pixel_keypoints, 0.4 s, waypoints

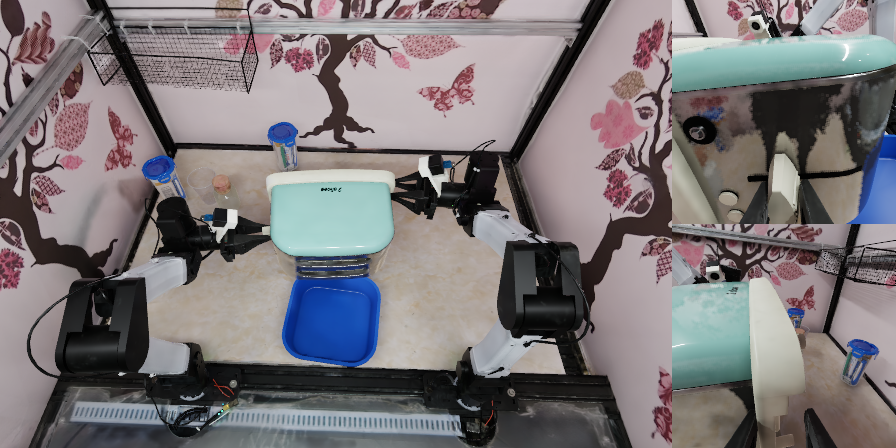R 132 -77 823, -99 -11 13, 16 -86 49, 32. L -155 20 807, 99 -8 8, 10 92 -38, 20. Camera 890, -1 -57 -82

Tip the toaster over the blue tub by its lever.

R605452485551457482551444458 L366532494422527505422515493
